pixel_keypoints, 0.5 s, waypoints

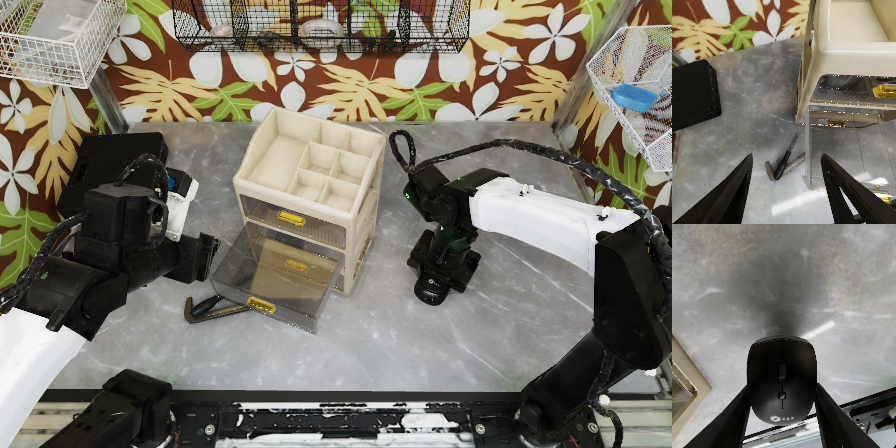R 181 103 785, 0 59 81, 84 44 -32, 59. L -221 22 670, 19 -19 96, 95 26 -14, 71. Camera 761, 0 -60 -80

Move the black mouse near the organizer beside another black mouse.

R644449586622495575630518583 L386567493453529478403503485
